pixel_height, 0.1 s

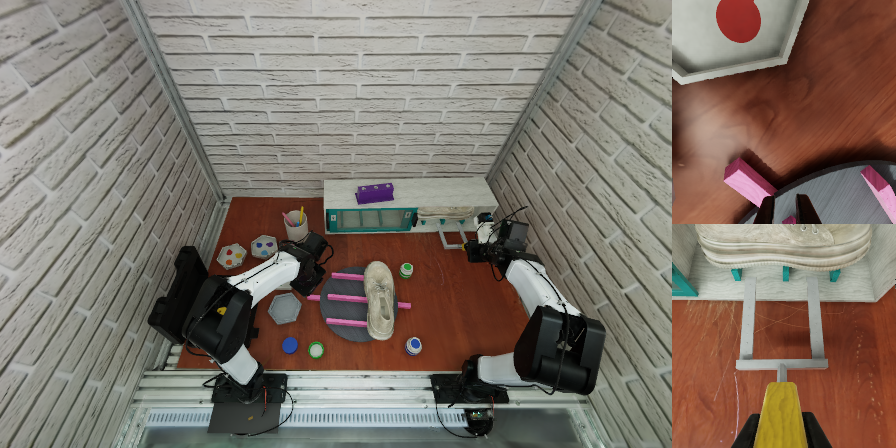R 443 736 499, -3 72 70, 100 0 5, 22. L -77 821 403, 10 98 19, 63 -21 75, 14. Camera 879, 0 78 63, 100 0 0

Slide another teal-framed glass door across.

R474255148500481501478 L315275069514512510524
